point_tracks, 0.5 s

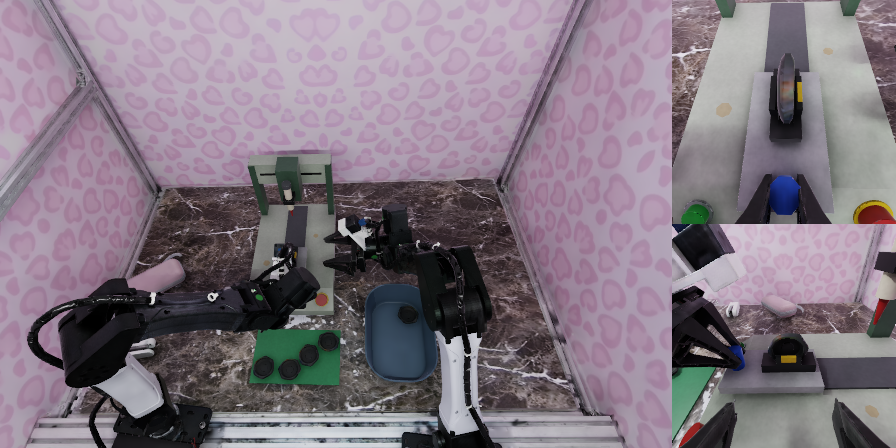R -17 69 934, -99 9 14, 2 -77 64, 67. L -116 142 915, 2 -18 98, 100 -1 -3, 19. Camera 898, -3 -62 -78
0: (377.0, 247.4, 0.918)
1: (328.5, 266.0, 0.906)
2: (329.5, 237.6, 0.962)
10: (280.2, 301.0, 0.798)
11: (296.4, 282.0, 0.915)
12: (280.6, 282.1, 0.916)

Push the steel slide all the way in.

0: (377.0, 247.4, 0.918)
1: (328.5, 266.1, 0.906)
2: (329.5, 237.5, 0.962)
10: (284.4, 272.4, 0.842)
11: (298.6, 257.8, 0.959)
12: (285.6, 257.7, 0.960)
